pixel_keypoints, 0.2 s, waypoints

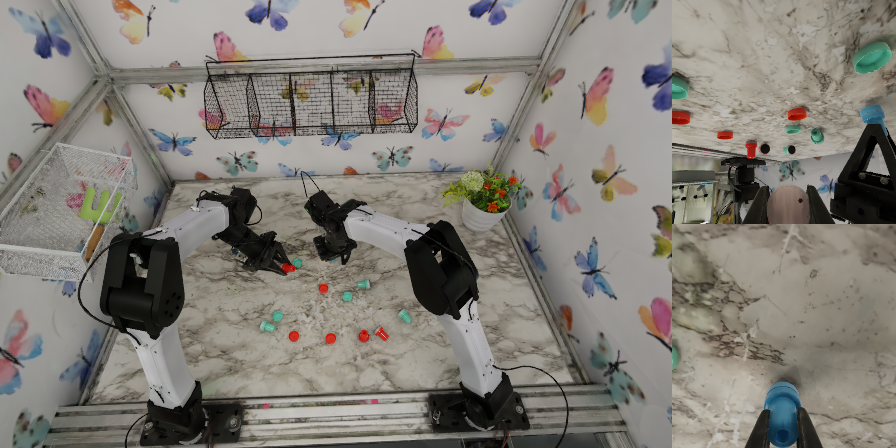R -10 79 906, -10 37 92, 92 -33 23, 17. L -133 109 812, 65 58 49, 33 -80 51, 26. Camera 808, -1 -62 -78

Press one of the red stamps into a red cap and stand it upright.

R498522502491543504496539500 L408522483449555474446566490
